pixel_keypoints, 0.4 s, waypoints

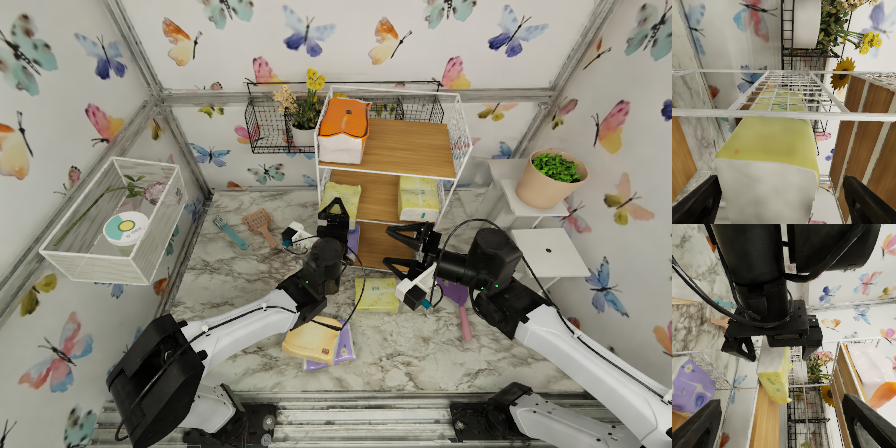R 115 49 589, -90 -27 34, -4 -73 -68, 89. L 3 -18 679, 13 -75 65, 0 -65 -76, 88. Camera 797, 0 -63 -78

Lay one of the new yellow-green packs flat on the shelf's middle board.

R614562500552560500557507500 L504576459500490472500526456
